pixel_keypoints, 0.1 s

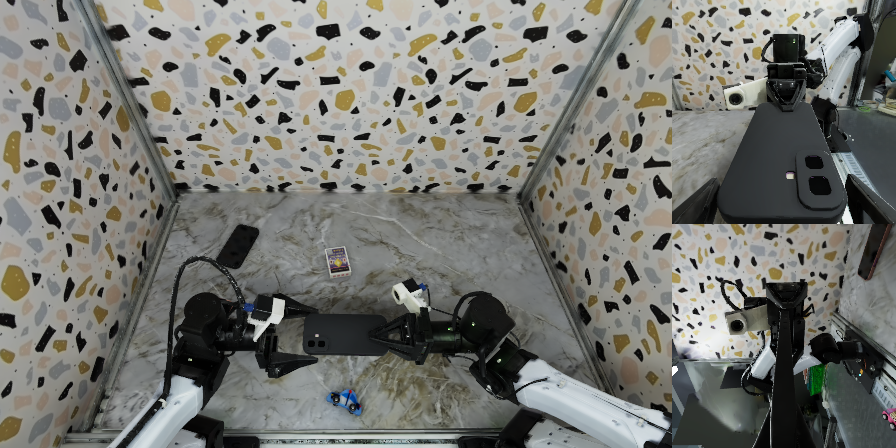R 71 201 666, -100 0 0, -1 67 74, 8. L -46 199 672, 100 0 1, 0 75 -66, 85. Camera 889, 1 -65 -76

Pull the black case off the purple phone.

R606668500540663505539671495 L408664502473706505476628499
